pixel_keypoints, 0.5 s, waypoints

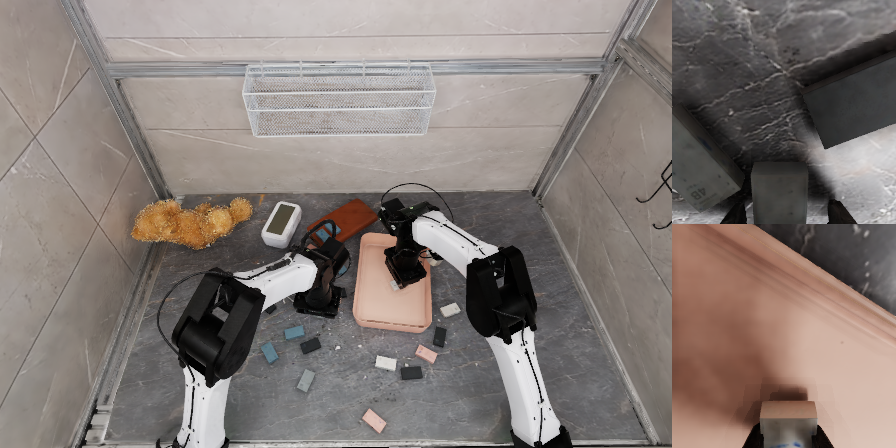R 165 147 1005, 0 66 76, 38 70 -61, 23. L -39 213 961, 3 55 84, 98 14 -13, 39. Camera 885, -1 -65 -76

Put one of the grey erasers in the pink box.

R570544502558572508570600495 L481600500490630502479627498
